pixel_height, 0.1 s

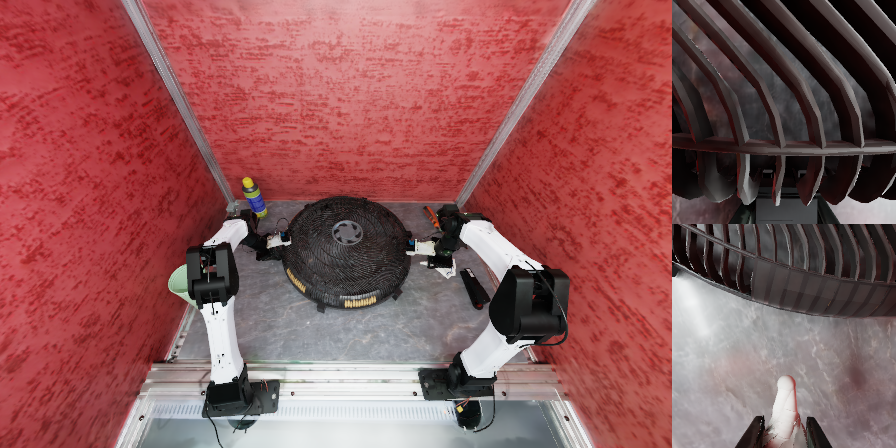R 344 687 387, -6 100 6, 24 -4 97, 21. L -231 779 473, 49 87 8, 18 -1 -98, 27. Camera 797, 1 77 63, 100 -1 0

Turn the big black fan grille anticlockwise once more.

R438264099493501493479 L279256011499500499483
